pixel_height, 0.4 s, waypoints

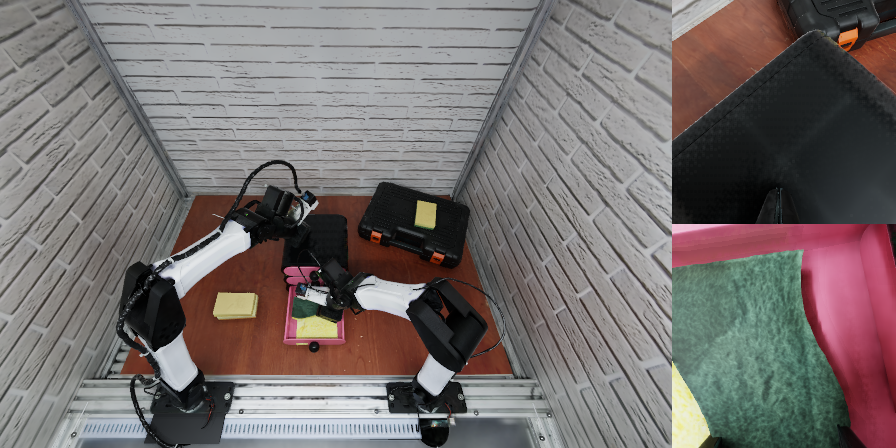R -28 847 357, -40 90 18, 21 -9 97, 53. L -81 681 526, 46 74 49, 73 -1 -68, 0. Camera 882, 1 78 63, 100 -1 0

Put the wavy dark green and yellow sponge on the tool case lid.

R324304047499499500489 L305234182495498505500
